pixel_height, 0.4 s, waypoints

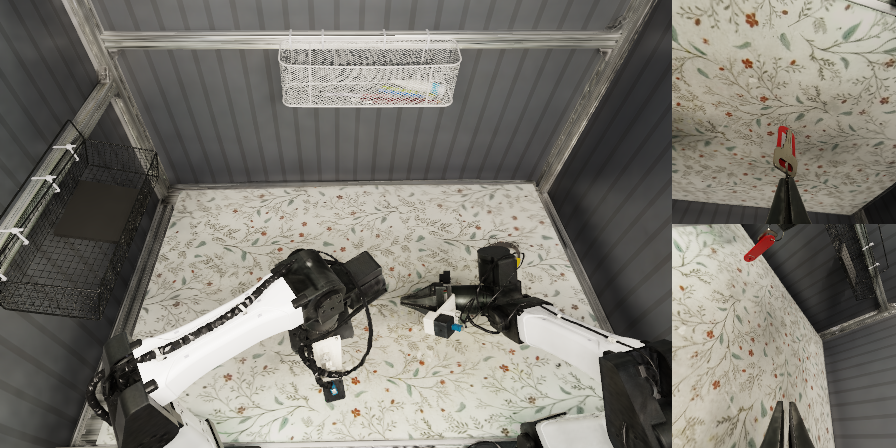R 137 722 388, -96 26 13, -14 -80 58, 5. L -38 680 293, -5 99 16, -97 -1 -23, 2. Camera 884, -1 77 63, 100 1 0

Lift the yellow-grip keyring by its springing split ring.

R426295154457523494500 L319337203500500500498
